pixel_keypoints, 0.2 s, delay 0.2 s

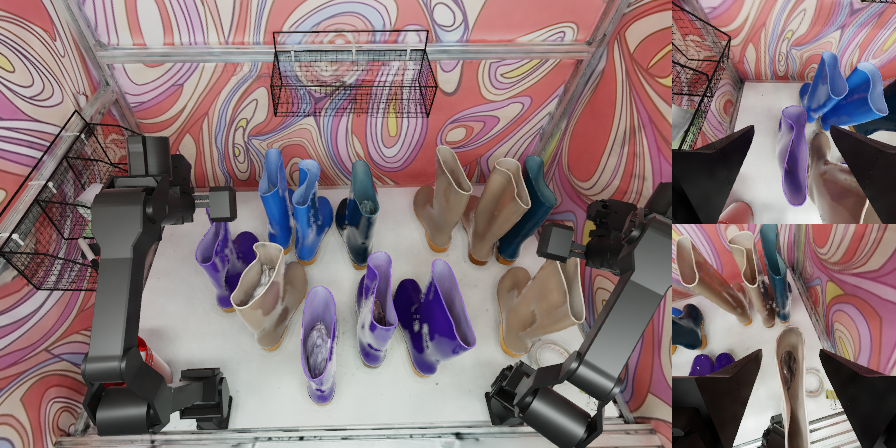R 445 53 693, 11 6 99, 96 24 -12, 66. L -269 -37 721, -1 -8 100, 100 -4 1, 86. Camera 874, -1 -64 -77

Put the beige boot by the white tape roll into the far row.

R776549513711537512762555510 L334475500387470500335473500
